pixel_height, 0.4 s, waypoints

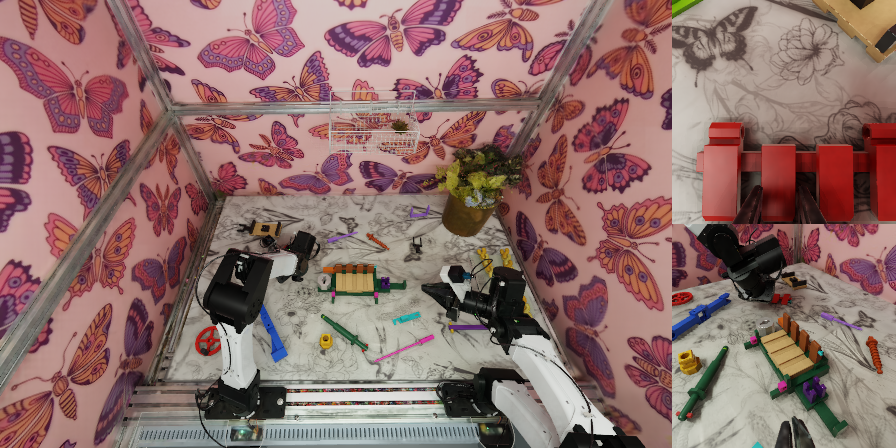R 228 705 351, -84 28 47, 49 -1 87, 0. L -209 870 524, -48 74 46, 70 0 72, 25. Camera 885, -1 78 63, 100 2 0

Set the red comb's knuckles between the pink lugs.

R427289180499500500532 L280266015500500500475
